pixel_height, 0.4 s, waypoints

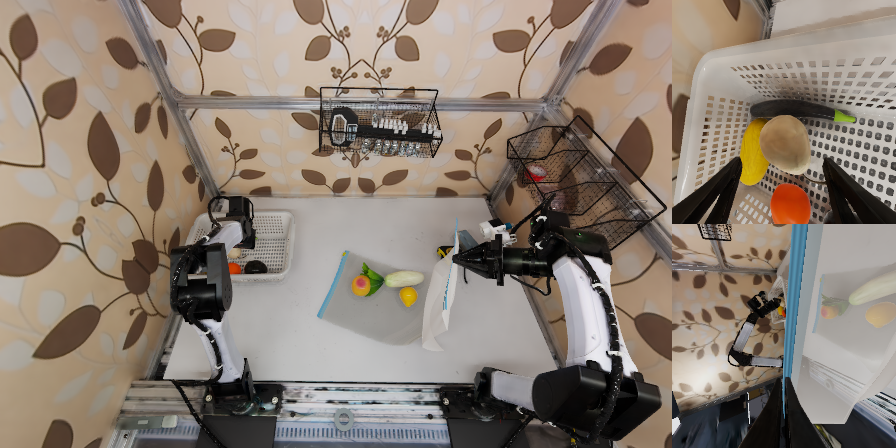R 277 565 358, -86 41 31, 38 91 -16, 3. L -351 798 580, -45 80 40, 89 41 17, 82. Camera 889, 0 78 63, 100 0 0

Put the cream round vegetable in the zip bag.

R459259323500501500497 L230244048503500499501
